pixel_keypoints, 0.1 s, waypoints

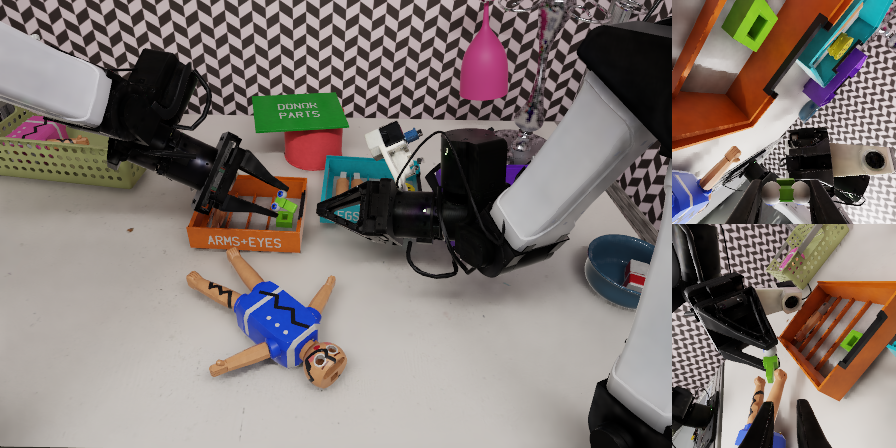R -8 -17 608, -94 -5 33, 31 18 93, 17. L -81 -33 617, 85 38 37, 40 -92 1, 29. Camera 480, 3 -76 -65

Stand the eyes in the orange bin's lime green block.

R592482488492469484502479492 L346391493439443484432464489
